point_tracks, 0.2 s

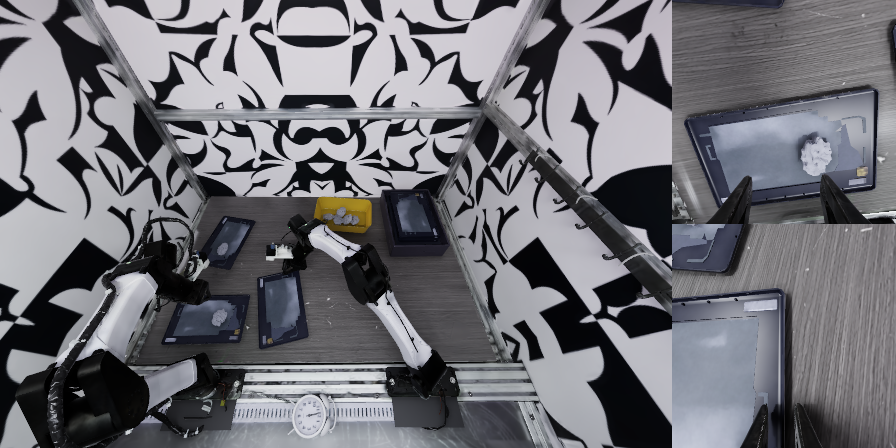R -190 173 858, -59 69 42, -24 -64 73, 20. L -424 223 707, 2 49 87, 99 11 -8, 51. Camera 801, 1 -62 -78
0: (302.3, 249.4, 0.808)
1: (285.9, 274.3, 0.843)
2: (285.1, 265.9, 0.872)
10: (175.0, 286.0, 0.602)
11: (210.3, 297.3, 0.704)
12: (188.9, 294.3, 0.710)

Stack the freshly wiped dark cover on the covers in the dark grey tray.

0: (302.6, 250.7, 0.812)
1: (286.5, 275.4, 0.848)
2: (285.7, 267.0, 0.878)
10: (175.1, 286.0, 0.602)
11: (210.5, 297.4, 0.704)
12: (188.8, 294.3, 0.710)
